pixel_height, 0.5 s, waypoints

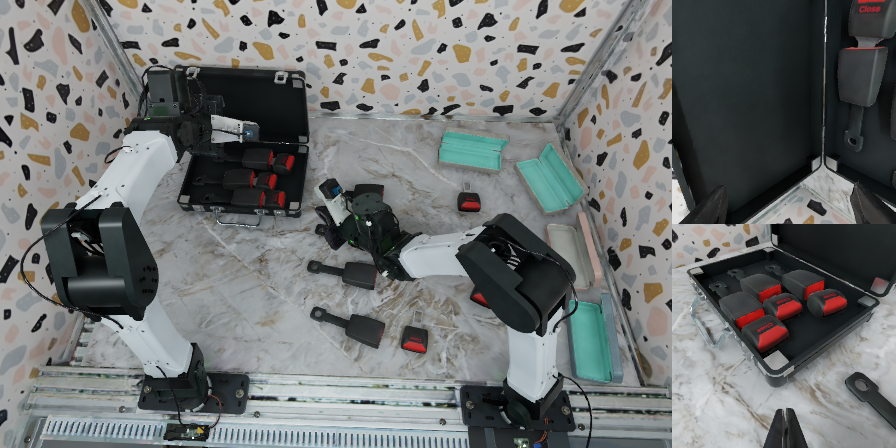R -32 741 467, -68 38 63, 68 0 73, 0. L -246 623 614, 17 65 74, -8 76 -64, 74. Camera 823, 0 86 51, 100 0 0

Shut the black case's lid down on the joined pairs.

R321211083501500501500 L213118211506493504502
